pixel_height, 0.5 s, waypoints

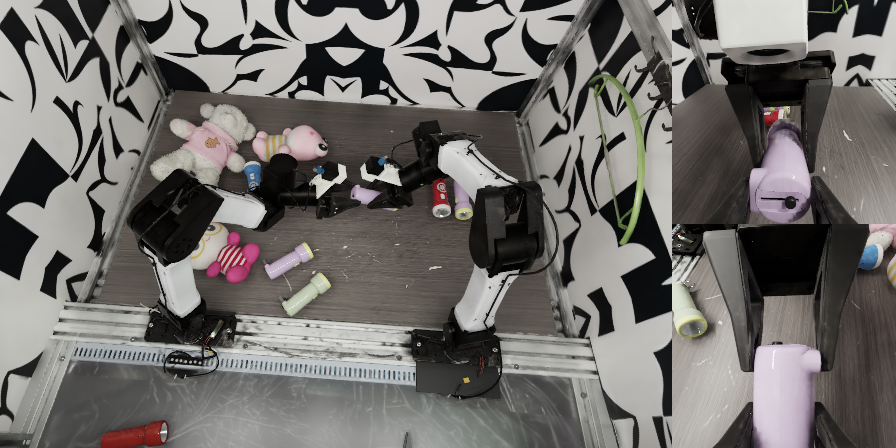R 102 786 493, -76 64 -8, -10 1 99, 36. L 58 770 490, 98 15 10, 9 5 -99, 37. Camera 918, 2 88 47, 100 -2 0

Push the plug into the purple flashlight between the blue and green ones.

R371199131499500499482 L353194152500500499540
